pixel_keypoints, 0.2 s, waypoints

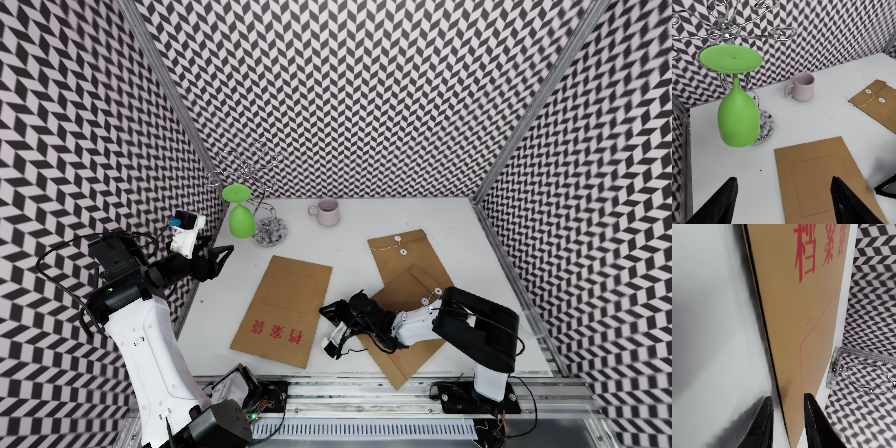R -34 284 766, -80 6 60, -47 -68 -56, 22. L -286 50 580, 39 -36 85, 91 32 -28, 68. Camera 798, -1 -63 -78

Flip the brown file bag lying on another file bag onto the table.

R531643468500639473493625469 L335570500398541498368521501
